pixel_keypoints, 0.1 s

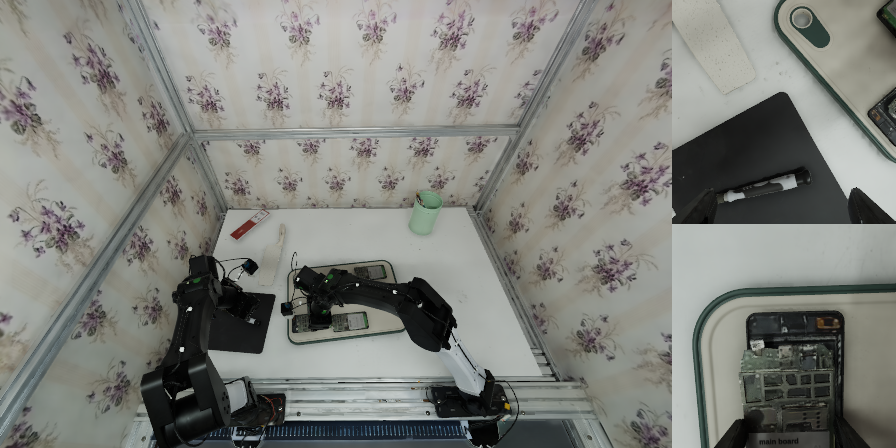R -74 311 882, -30 67 68, -12 -73 67, 50. L -270 226 836, 28 28 92, 83 40 -37, 78. Camera 899, -1 -67 -75

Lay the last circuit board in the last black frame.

R483616499474656504472628496 L386609500423622502402599498
